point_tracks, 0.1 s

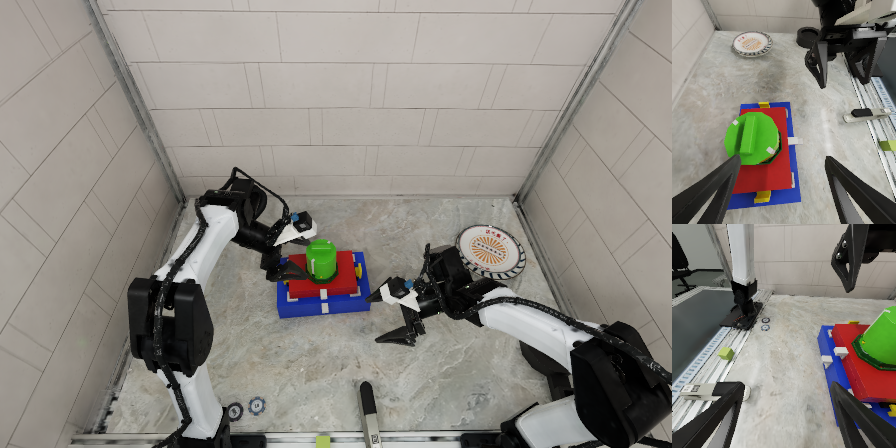R 86 202 769, -92 35 18, -16 -74 65, 88. L -73 77 813, 77 42 48, 1 75 -67, 89. Camera 886, 1 -65 -76
0: (430.6, 301.0, 0.748)
1: (382.4, 342.7, 0.734)
2: (370.8, 296.4, 0.804)
10: (257.3, 236.9, 0.756)
11: (302.7, 278.4, 0.777)
12: (304.9, 239.4, 0.850)

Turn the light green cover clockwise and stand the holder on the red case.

0: (430.6, 301.1, 0.748)
1: (382.4, 342.8, 0.734)
2: (370.8, 296.6, 0.804)
10: (254.9, 237.3, 0.745)
11: (301.5, 279.0, 0.767)
12: (303.6, 238.9, 0.839)
